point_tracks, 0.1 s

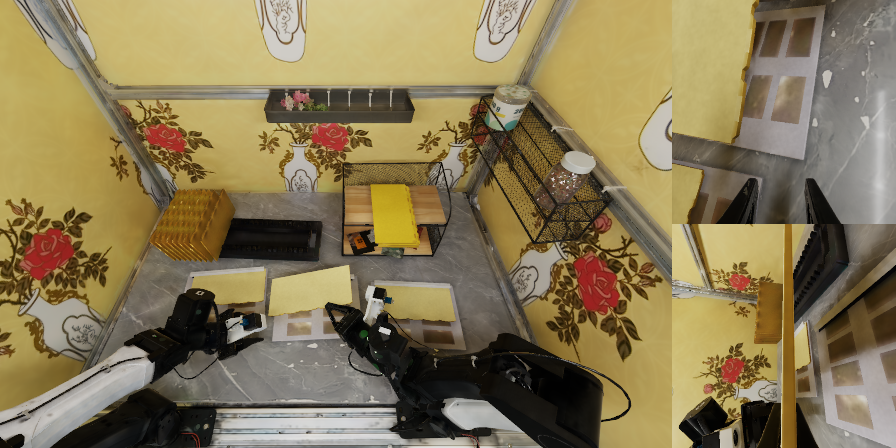R -13 205 708, -69 -42 60, 26 63 73, 4. L -197 270 732, 68 19 71, 23 86 -45, 32. Camera 799, -1 -64 -77
0: (368.0, 341.3, 0.636)
1: (329.4, 306.6, 0.699)
2: (332.1, 310.8, 0.716)
10: (210.0, 335.8, 0.646)
11: (258.4, 342.9, 0.720)
12: (256.1, 321.4, 0.743)

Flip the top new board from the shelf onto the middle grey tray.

0: (366.7, 342.6, 0.649)
1: (331.8, 307.4, 0.720)
2: (333.0, 312.1, 0.732)
10: (210.2, 336.3, 0.645)
11: (259.1, 343.6, 0.717)
12: (256.6, 321.7, 0.742)
